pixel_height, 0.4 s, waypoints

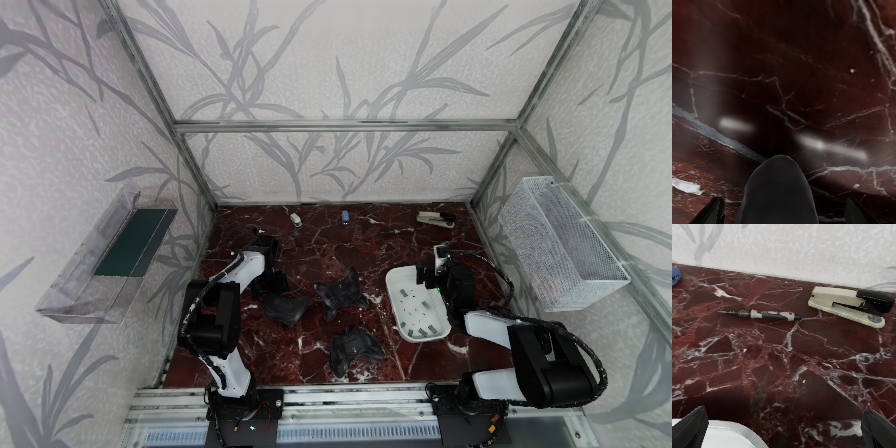R 324 802 470, -9 38 92, 99 -8 13, 93. L -211 878 389, 0 100 0, 96 0 29, 71. Camera 912, 0 79 62, 100 0 0

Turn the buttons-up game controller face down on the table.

R432262110 L273295030499500500495
